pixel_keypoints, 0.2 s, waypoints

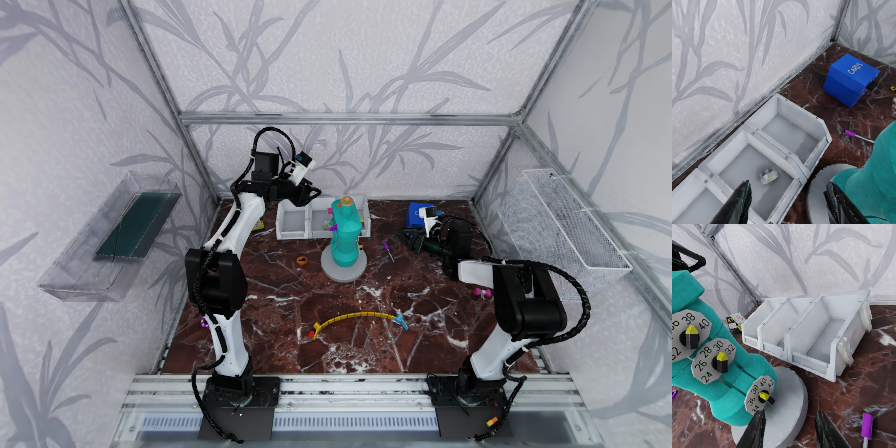R 215 29 904, -79 -33 52, 59 -15 79, 30. L -74 -111 872, 69 -10 72, 63 56 -53, 44. Camera 887, 1 -63 -77

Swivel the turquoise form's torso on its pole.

R598527495558514481562511478 L440454439483464420471443434
